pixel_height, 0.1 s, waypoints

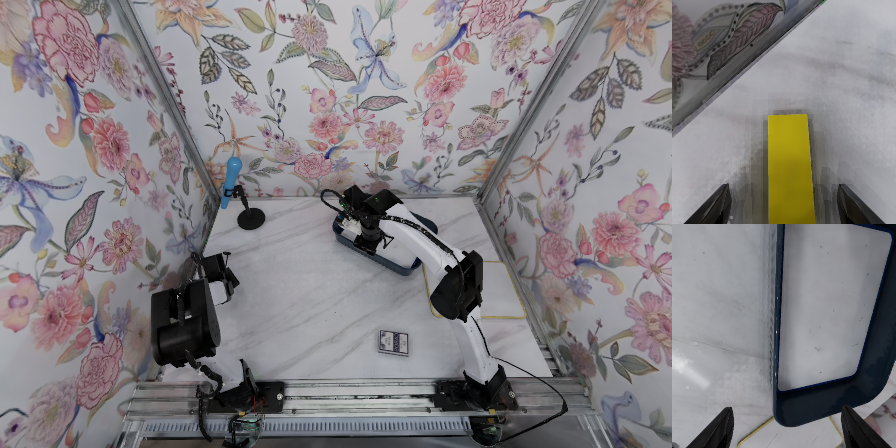R 108 710 523, 13 93 34, 47 -36 80, 70. L -411 863 451, -45 76 47, 73 0 69, 70. Camera 886, -1 77 64, 100 1 0

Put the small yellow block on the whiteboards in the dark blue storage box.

R371256172490487509510 L217283017504501503499
